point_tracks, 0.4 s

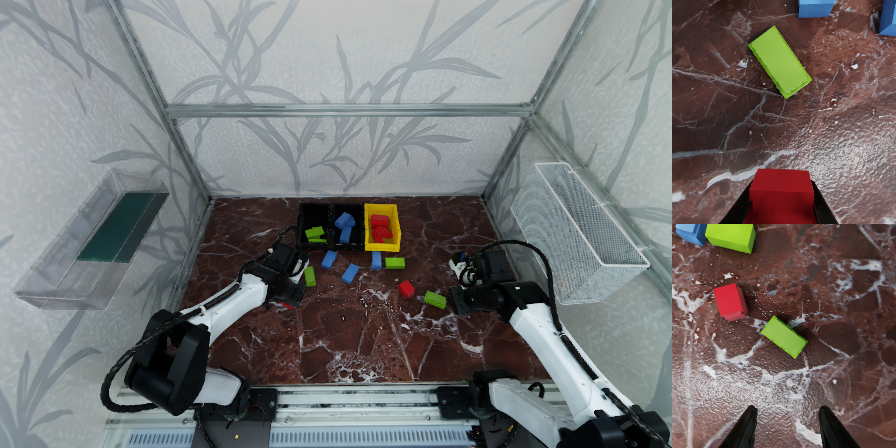R 330 201 800, -9 26 96, 98 -17 14, 41. L -125 205 874, 15 35 93, 90 33 -27, 31. Camera 884, 0 -64 -77
0: (482.7, 297.3, 0.685)
1: (447.2, 300.5, 0.796)
2: (467.8, 295.9, 0.805)
10: (280.6, 287.1, 0.763)
11: (301.4, 296.5, 0.867)
12: (286.5, 289.8, 0.881)

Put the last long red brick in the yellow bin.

0: (482.7, 297.3, 0.685)
1: (447.3, 300.4, 0.796)
2: (467.6, 295.8, 0.805)
10: (308.5, 255.6, 0.795)
11: (326.5, 260.8, 0.903)
12: (321.7, 256.9, 0.910)
